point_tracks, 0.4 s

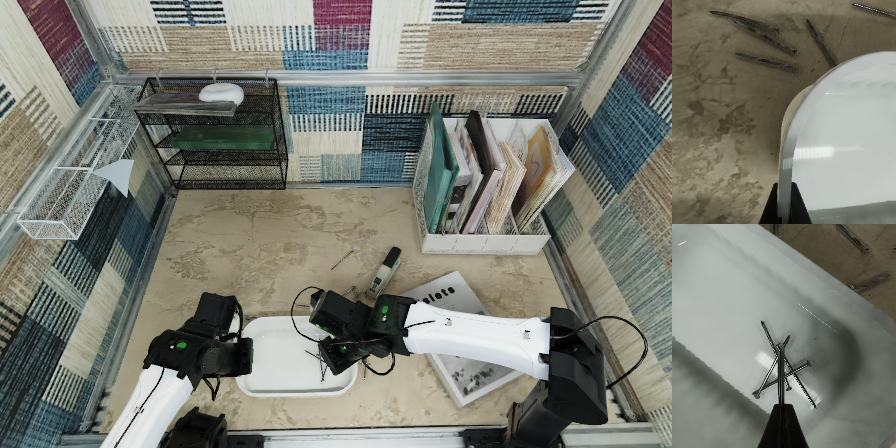R -5 264 768, -34 46 82, 78 -34 52, 2. L -196 281 779, 14 37 92, 99 -11 -11, 4. Camera 886, 0 -62 -78
0: (356.3, 340.9, 0.670)
1: (329.2, 356.0, 0.763)
2: (337.7, 350.4, 0.774)
10: (216.4, 356.9, 0.669)
11: (247.1, 359.3, 0.778)
12: (235.8, 360.1, 0.780)

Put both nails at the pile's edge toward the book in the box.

0: (341.1, 345.7, 0.698)
1: (308.4, 362.3, 0.780)
2: (328.2, 350.5, 0.808)
10: (216.5, 357.0, 0.669)
11: (246.2, 359.5, 0.778)
12: (236.9, 360.1, 0.780)
